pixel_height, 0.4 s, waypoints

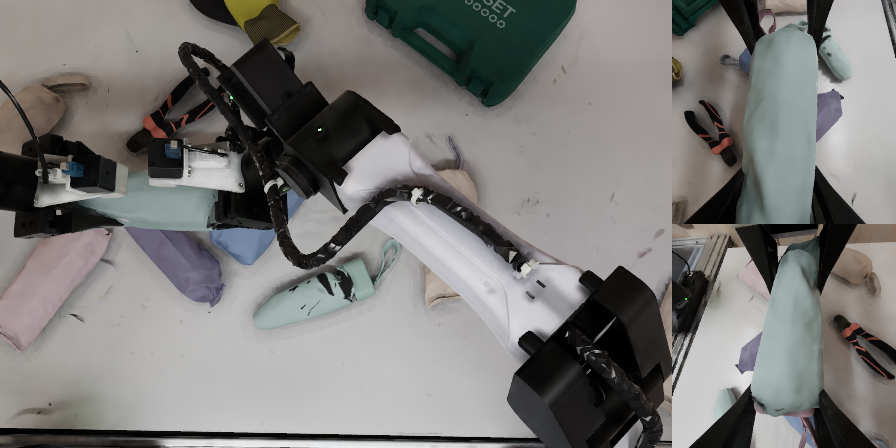R -135 613 160, -67 73 -12, -7 10 99, 52. L -256 622 162, 62 79 4, 0 5 -100, 49. Camera 737, 0 98 21, 100 0 0

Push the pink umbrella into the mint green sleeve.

R212199123502499501459 L112200115500500500460
